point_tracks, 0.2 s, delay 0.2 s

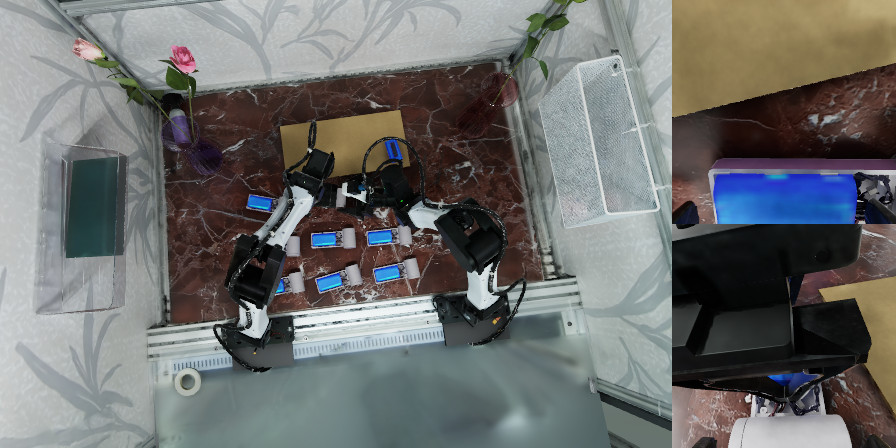R 20 -77 1098, -91 -2 41, 10 -98 17, 75. L -64 -82 1099, 1 1 100, 100 8 -1, 86. Camera 1103, 0 -16 -99
0: (381.8, 197.3, 1.048)
1: (341.1, 213.4, 1.090)
2: (344.1, 182.3, 1.106)
10: (311.1, 192.5, 0.979)
11: (332.2, 197.7, 1.099)
12: (296.5, 194.8, 1.100)

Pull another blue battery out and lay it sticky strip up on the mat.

0: (381.8, 197.2, 1.048)
1: (342.1, 203.6, 1.095)
2: (343.2, 191.9, 1.101)
10: (311.5, 192.5, 0.980)
11: (327.4, 197.3, 1.100)
12: (302.2, 195.2, 1.101)
